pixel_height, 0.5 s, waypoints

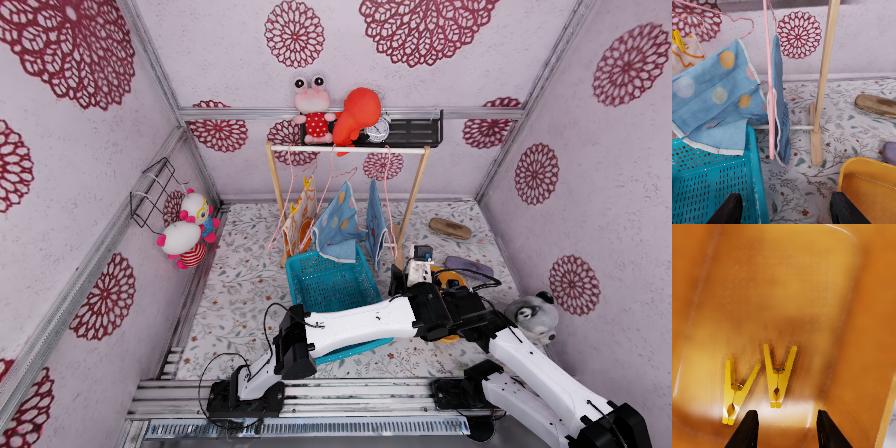R 331 832 319, 6 90 43, 100 -3 -7, 37. L 171 602 359, -5 37 93, 100 7 3, 57. Camera 896, 0 76 64, 100 0 0

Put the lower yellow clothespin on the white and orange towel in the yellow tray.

R449303188520451511501 L358275296504520508501
